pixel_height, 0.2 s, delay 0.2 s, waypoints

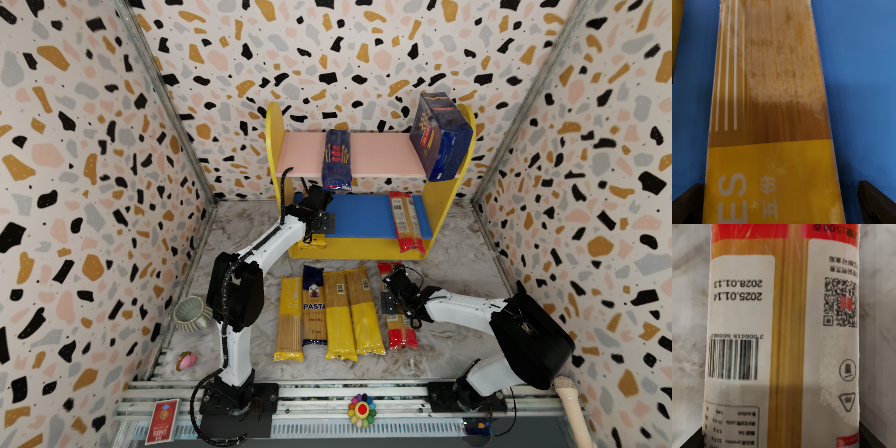R 210 866 399, -2 88 47, 100 0 3, 77. L -66 718 608, -1 78 62, 100 2 -1, 94. Camera 880, 1 76 65, 100 -1 0

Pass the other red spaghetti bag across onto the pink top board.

R398304007495499497460 L312233182518501500501
